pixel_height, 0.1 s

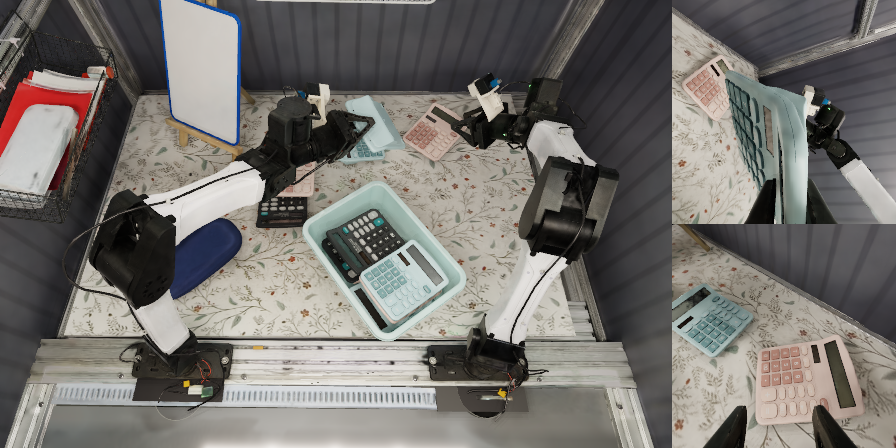R 297 729 652, -62 50 60, 72 6 70, 42. L 56 610 537, 81 20 55, 34 -93 -16, 16. Camera 870, 0 89 46, 100 0 0

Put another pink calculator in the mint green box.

R477124108468516534499 L374134294533519536484
